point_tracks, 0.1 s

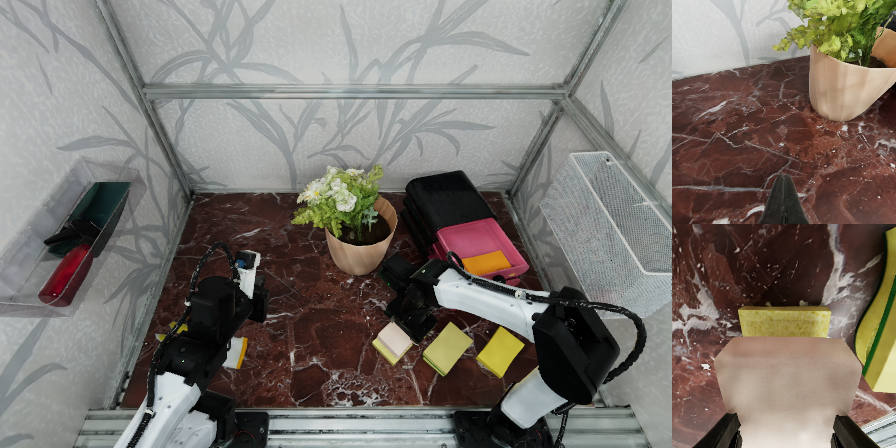R 167 257 842, -5 62 78, 68 59 -43, 57. L -168 128 771, 27 -38 88, 95 23 -20, 0. Camera 882, 0 -64 -77
0: (415.5, 307.5, 0.748)
1: (392.3, 317.5, 0.858)
2: (416.4, 340.2, 0.825)
10: (232.2, 313.9, 0.665)
11: (265.1, 282.3, 0.769)
12: (257.0, 280.0, 0.773)

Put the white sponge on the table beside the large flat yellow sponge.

0: (411.9, 310.9, 0.763)
1: (390.9, 320.3, 0.873)
2: (412.7, 341.1, 0.843)
10: (232.3, 314.0, 0.665)
11: (265.1, 282.3, 0.769)
12: (257.0, 280.0, 0.773)
